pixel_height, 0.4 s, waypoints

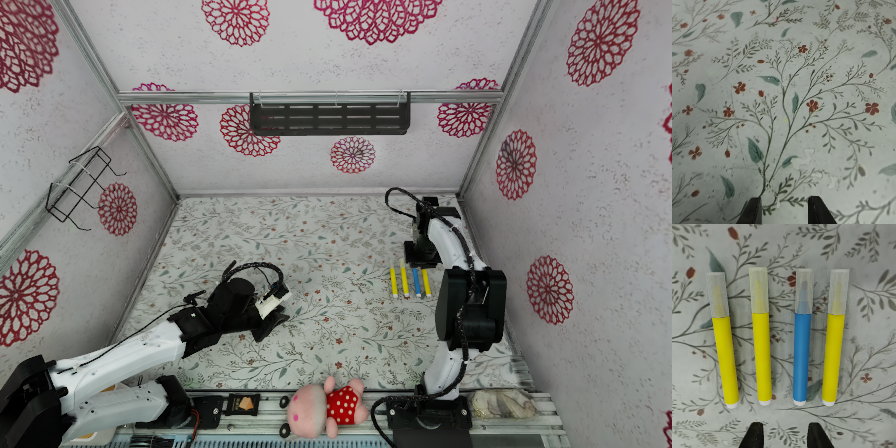R 231 767 482, 1 99 11, 100 0 -3, 25. L -152 766 333, 61 69 39, 53 0 -84, 26. Camera 875, -1 77 64, 100 1 0

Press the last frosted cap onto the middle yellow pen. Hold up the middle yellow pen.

R418264112509497500499 L282314109500500500501
